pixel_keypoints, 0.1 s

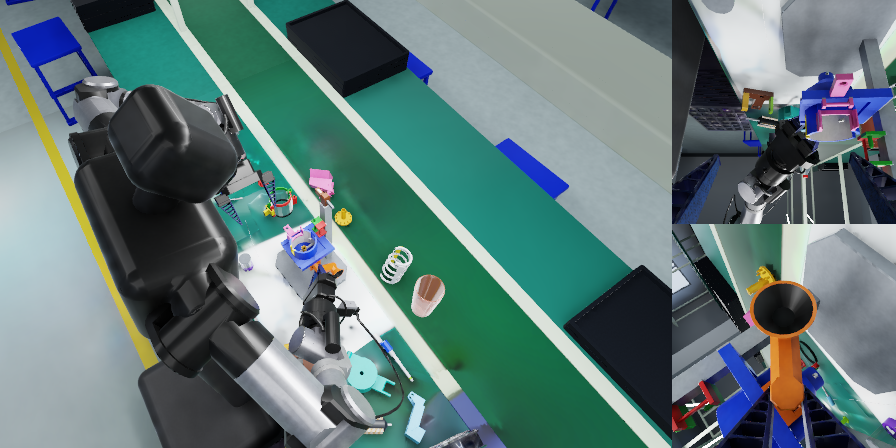R -49 128 1228, 3 -54 84, -48 73 49, 22. L -216 -30 1197, 38 87 31, 82 -47 32, 103. Camera 1228, 0 -53 -84

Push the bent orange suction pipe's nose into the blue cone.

R483607494486561502480573495 L402424500442467501401500499
